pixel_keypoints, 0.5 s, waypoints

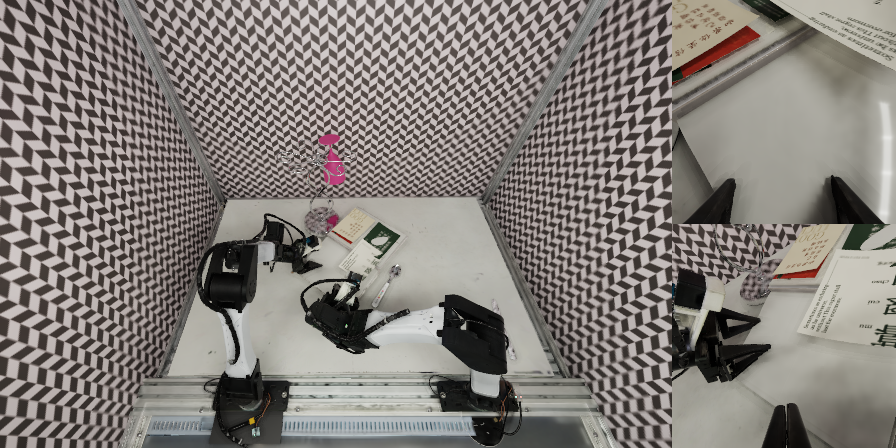R 1 195 838, -9 -42 90, 90 36 26, 0. L -69 123 1000, 81 17 56, 21 81 -54, 63. Camera 881, -1 -63 -78

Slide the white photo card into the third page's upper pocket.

R497638516494600523501600516 L452548505483572505478538512
